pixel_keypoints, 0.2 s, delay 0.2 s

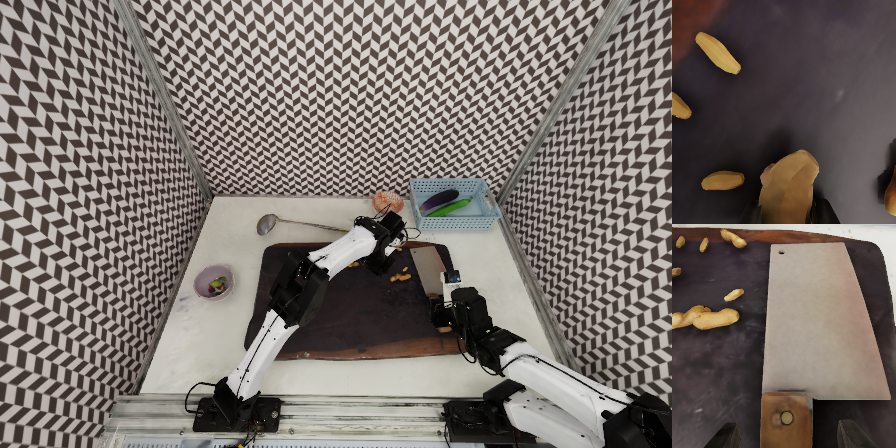R 290 212 846, -10 -20 97, 99 -10 8, 54. L 128 140 945, 16 49 86, 70 55 -45, 26. Camera 865, 1 -63 -77

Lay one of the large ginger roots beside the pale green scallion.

R623644500590613500614609500 L540537482545567487537556482
